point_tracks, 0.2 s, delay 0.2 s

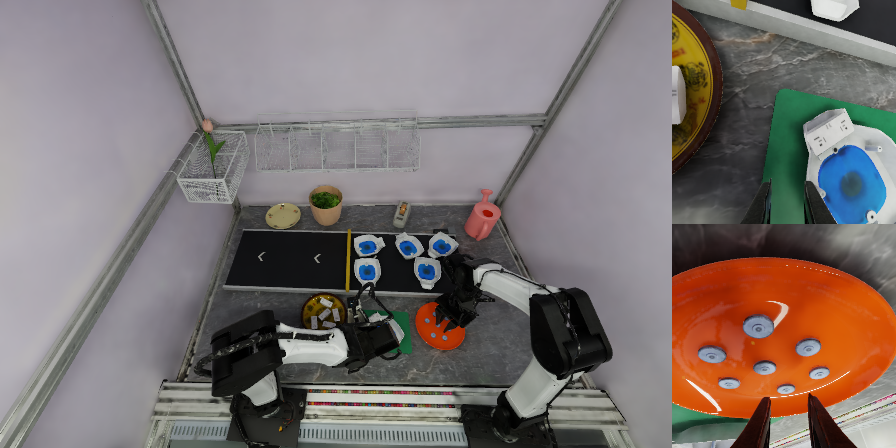R 327 311 843, -21 80 57, 56 57 -60, 25. L 81 322 834, 16 7 98, 97 -22 -14, 21. Camera 894, -3 -65 -76
0: (461.0, 300.4, 0.775)
1: (437.1, 319.8, 0.857)
2: (448.8, 331.4, 0.830)
10: (359.9, 344.7, 0.716)
11: (369.6, 329.1, 0.831)
12: (356.3, 331.3, 0.837)

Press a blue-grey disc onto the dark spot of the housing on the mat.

0: (460.3, 296.9, 0.773)
1: (435.5, 314.1, 0.860)
2: (447.0, 325.9, 0.835)
10: (361.2, 342.3, 0.713)
11: (371.1, 324.9, 0.828)
12: (357.7, 327.7, 0.835)
